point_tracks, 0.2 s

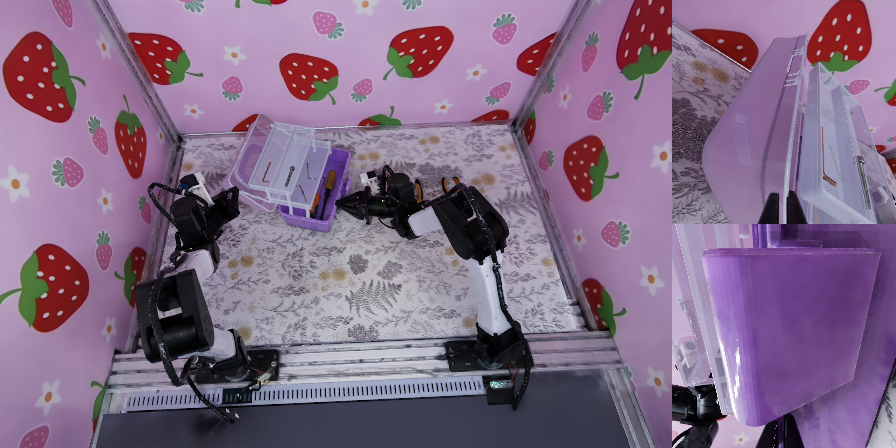R 12 -57 1068, -95 -9 29, 20 53 83, 4. L -266 -84 989, 28 -68 68, 72 -31 -62, 4. Camera 971, -3 -49 -87
0: (382.2, 207.0, 1.033)
1: (339.3, 201.2, 1.058)
2: (340.9, 206.1, 1.078)
10: (210.7, 223.0, 0.908)
11: (236.5, 190.1, 0.981)
12: (231.4, 193.4, 0.996)

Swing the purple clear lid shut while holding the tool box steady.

0: (382.2, 207.0, 1.033)
1: (339.4, 201.6, 1.060)
2: (340.8, 205.6, 1.076)
10: (223.3, 221.9, 0.886)
11: (246.9, 188.2, 0.962)
12: (240.6, 189.6, 0.971)
